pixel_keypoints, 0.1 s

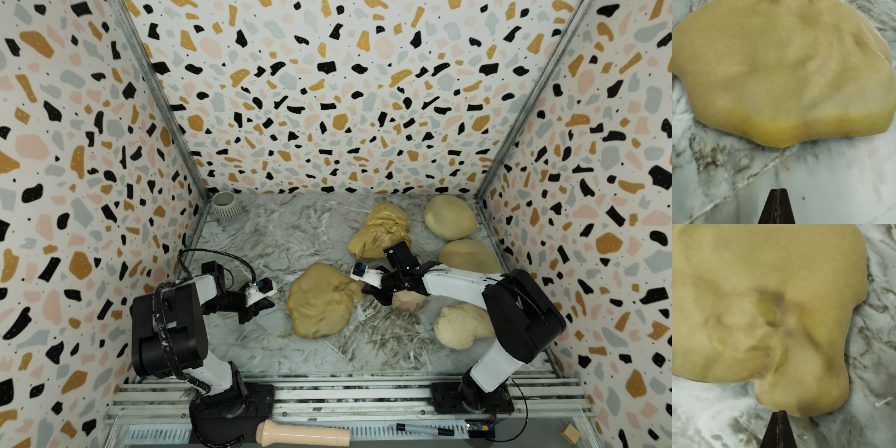R 90 207 897, -62 37 69, 25 -74 62, 0. L -196 241 866, 73 25 63, 27 74 -61, 0. Camera 878, 2 -64 -77

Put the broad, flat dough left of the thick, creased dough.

R561583504531612491535587519 L399611506437631490436603518
